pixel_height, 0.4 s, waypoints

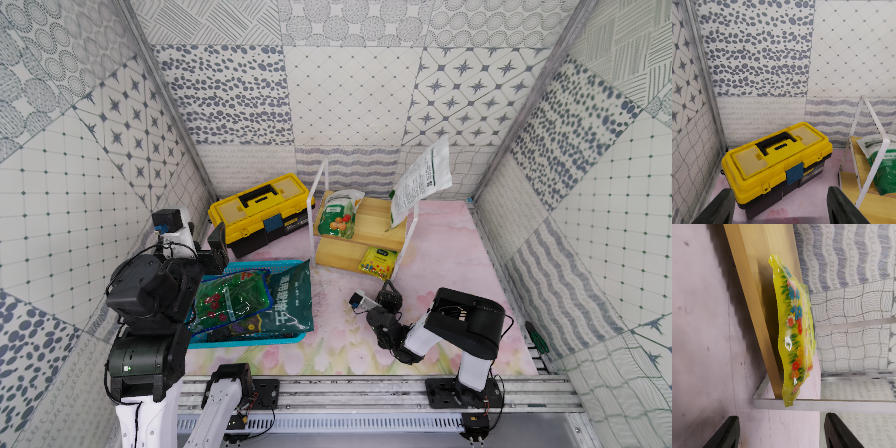R 174 827 403, 10 24 96, 26 -94 21, 51. L -252 428 336, 0 8 100, 100 -1 0, 60. Camera 878, 1 77 63, 100 -2 0

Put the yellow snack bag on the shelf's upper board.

R382282052498491475499 L205229449499500500501
